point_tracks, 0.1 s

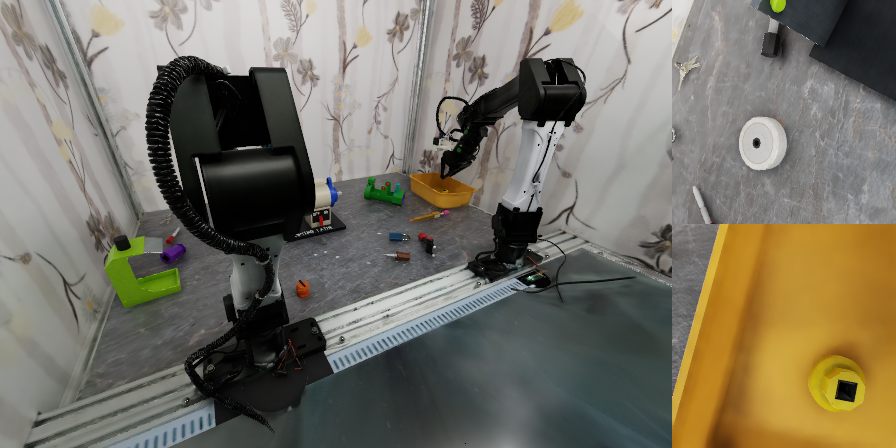R 401 -179 975, -19 62 76, 86 -28 43, 38. L -227 -83 641, -14 27 95, 68 72 -11, 23. Camera 430, 0 -88 -48
0: (465.9, 146.4, 0.884)
1: (441.9, 176.0, 0.963)
2: (452.9, 172.7, 0.988)
10: (227.2, 164.3, 0.526)
11: (245.5, 195.1, 0.638)
12: (233.8, 182.3, 0.643)

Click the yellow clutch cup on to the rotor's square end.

0: (468.9, 149.3, 0.891)
1: (446.7, 180.1, 0.965)
2: (458.4, 177.5, 0.988)
10: (227.2, 164.3, 0.526)
11: (245.4, 195.0, 0.638)
12: (233.9, 182.3, 0.643)
